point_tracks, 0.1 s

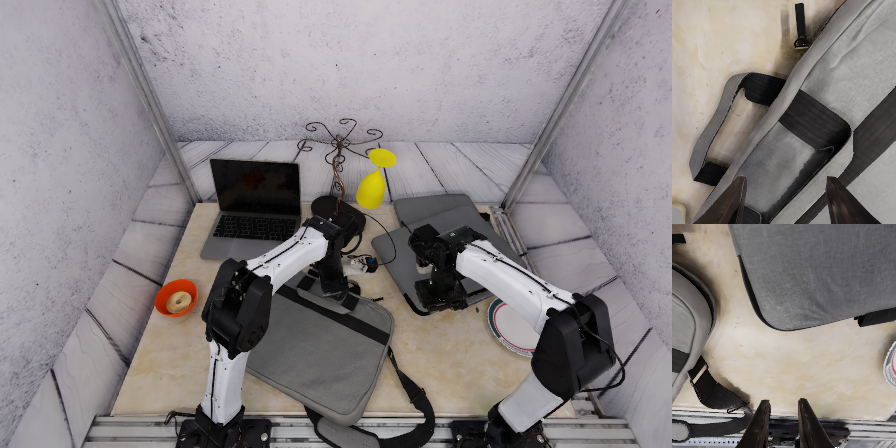R 244 207 809, 7 68 73, 98 -19 8, 18. L 3 172 890, 15 63 76, 16 74 -65, 54. Camera 876, 1 -66 -75
0: (443.0, 280.8, 0.721)
1: (427.7, 309.5, 0.807)
2: (442.4, 306.2, 0.810)
10: (329.9, 263.5, 0.799)
11: (339.6, 299.7, 0.866)
12: (335.1, 276.0, 0.914)

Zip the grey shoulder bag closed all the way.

0: (442.8, 268.4, 0.721)
1: (423.6, 296.9, 0.809)
2: (438.0, 295.1, 0.812)
10: (323.9, 262.1, 0.785)
11: (331.3, 300.8, 0.850)
12: (332.3, 274.4, 0.901)
